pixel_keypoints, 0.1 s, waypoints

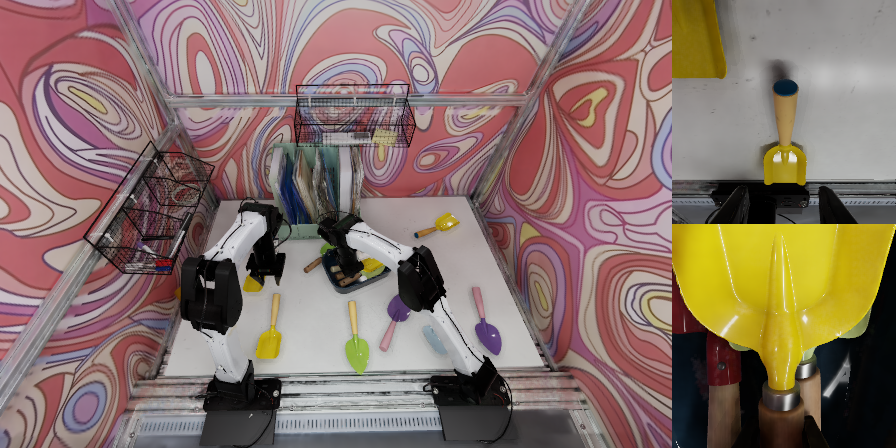R 49 166 954, 12 62 78, 43 67 -60, 21. L -198 174 834, 0 82 57, 100 0 0, 40. Camera 880, 0 -64 -77

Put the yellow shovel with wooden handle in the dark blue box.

R511544502511561508520580496 L431540504448584505426583508
